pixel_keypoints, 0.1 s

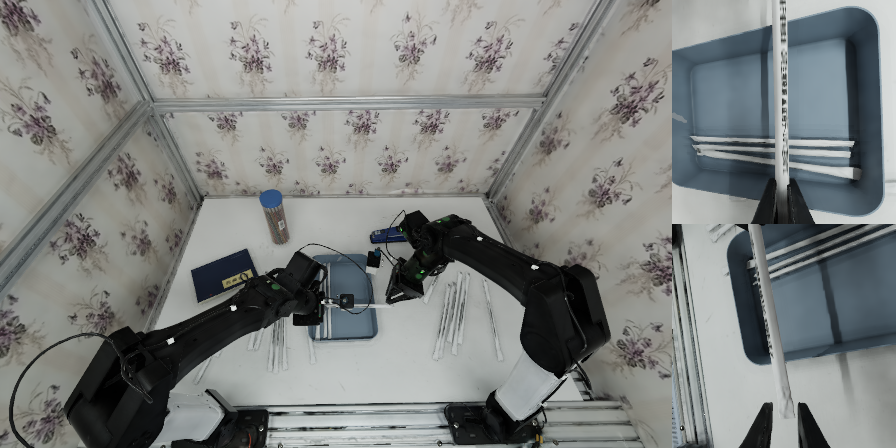R 138 185 721, -47 72 51, 17 -49 85, 16. L -35 211 732, 40 34 85, 0 93 -37, 6. Camera 789, 0 -65 -76

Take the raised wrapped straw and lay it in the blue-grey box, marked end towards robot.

R601567487564604520570589520 L471616490491625502489615498
